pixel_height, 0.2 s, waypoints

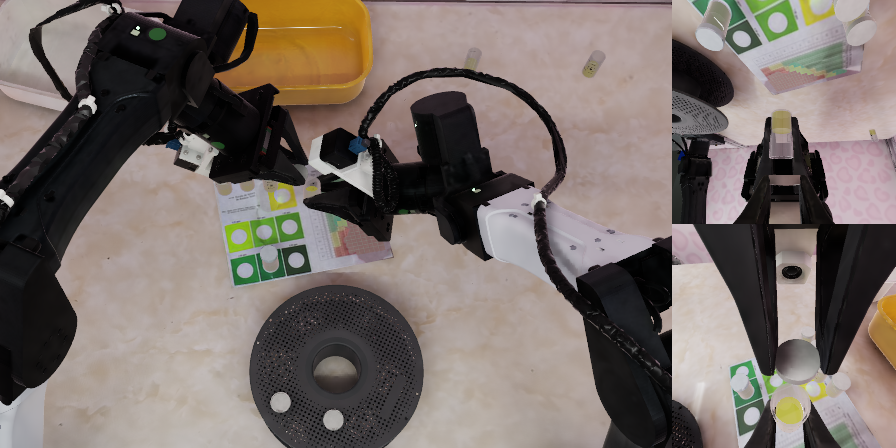R -7 764 356, -89 44 14, 15 0 99, 19. L -31 712 363, 63 77 -10, 17 -1 98, 22. Camera 877, 2 92 38, 100 -2 0

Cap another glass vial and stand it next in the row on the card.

R314195112500500500481 L302176160499503500478
